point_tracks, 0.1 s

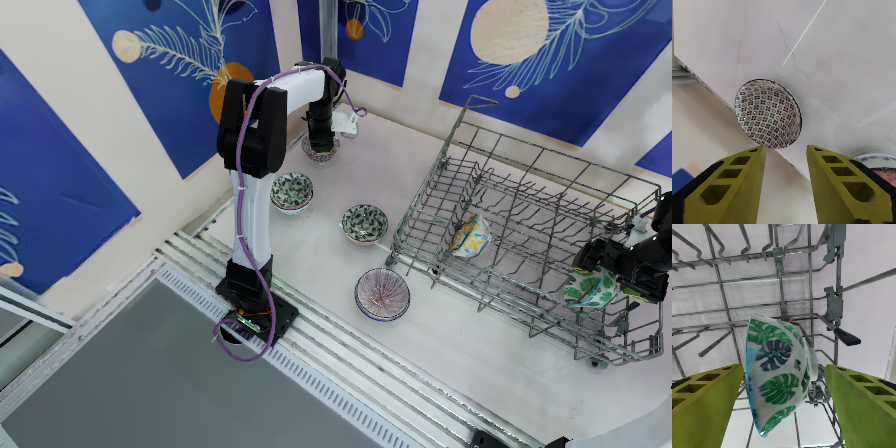R 554 113 643, 16 43 89, 80 47 -37, 79. L -42 -235 887, -3 27 96, 11 96 -27, 38. Camera 708, 0 -58 -82
0: (646.7, 260.0, 0.536)
1: (578.1, 266.4, 0.661)
2: (632.0, 292.2, 0.624)
10: (320.6, 116.0, 0.771)
11: (322.2, 150.7, 0.879)
12: (320.2, 132.8, 0.894)

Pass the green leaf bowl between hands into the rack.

0: (657.0, 254.5, 0.517)
1: (585.3, 264.1, 0.640)
2: (638.2, 289.0, 0.606)
10: (320.6, 116.1, 0.772)
11: (322.2, 150.8, 0.879)
12: (320.2, 132.8, 0.895)
